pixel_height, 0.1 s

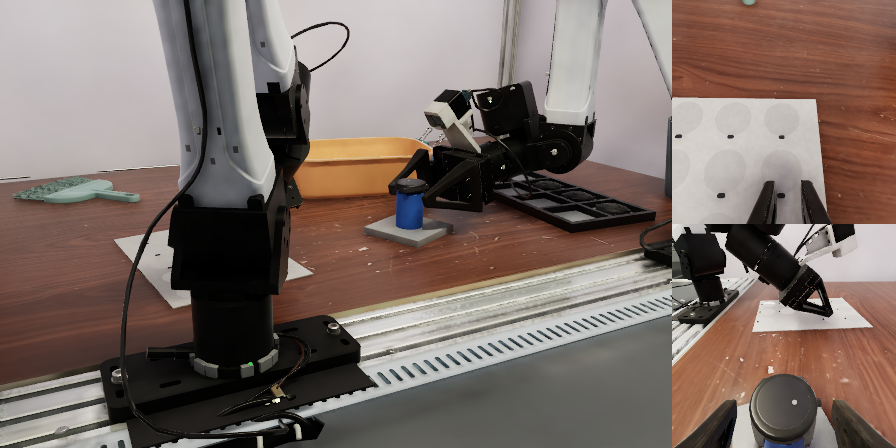R 100 212 765, -85 18 -49, -50 3 87, 65. L -126 235 724, -39 64 66, 84 -4 54, 17. Camera 266, 0 32 95, 100 0 0

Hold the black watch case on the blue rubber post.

R413190057501500502501 L233218033501500500499
